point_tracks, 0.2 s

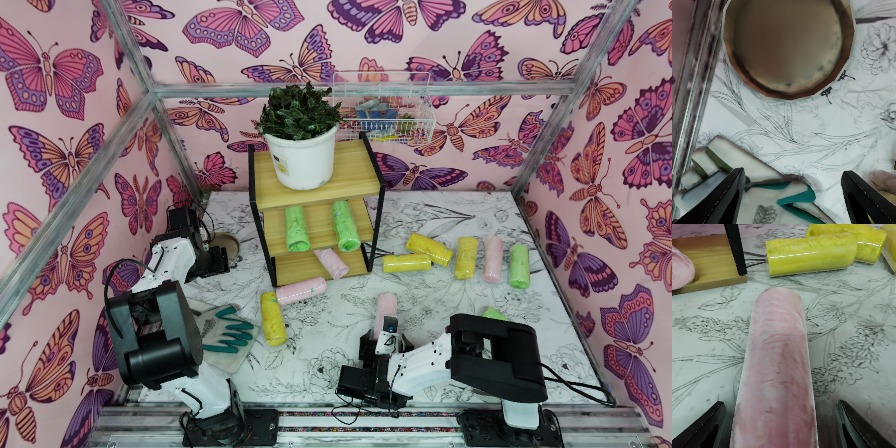R 129 290 856, 16 -36 92, 99 11 -13, 80. L -340 124 893, -9 34 93, 95 -24 18, 69. Camera 867, -1 -64 -77
0: (385.1, 372.4, 0.746)
1: (366.7, 333.5, 0.863)
2: (405.8, 339.3, 0.850)
10: (196.1, 259.5, 0.781)
11: (226.4, 266.0, 0.901)
12: (192.3, 274.7, 0.885)

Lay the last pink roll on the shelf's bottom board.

0: (384.2, 371.0, 0.748)
1: (365.5, 332.4, 0.864)
2: (404.5, 338.3, 0.853)
10: (196.1, 259.4, 0.780)
11: (226.6, 265.9, 0.901)
12: (192.1, 274.7, 0.884)
